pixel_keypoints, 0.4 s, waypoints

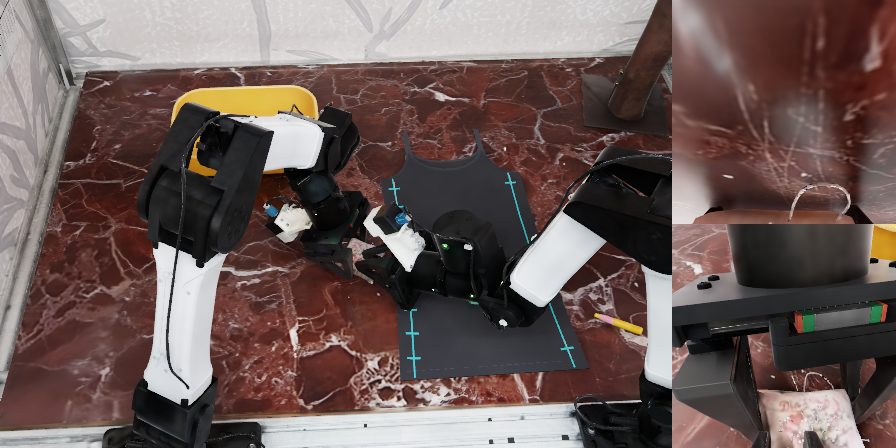R 46 55 1024, -79 -11 60, 49 -69 53, 19. L 24 47 1059, 35 67 65, 35 -74 57, 60. Camera 883, 0 -61 -79

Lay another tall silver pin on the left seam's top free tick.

R596570505519567505532536507 L487465500522524495509570505
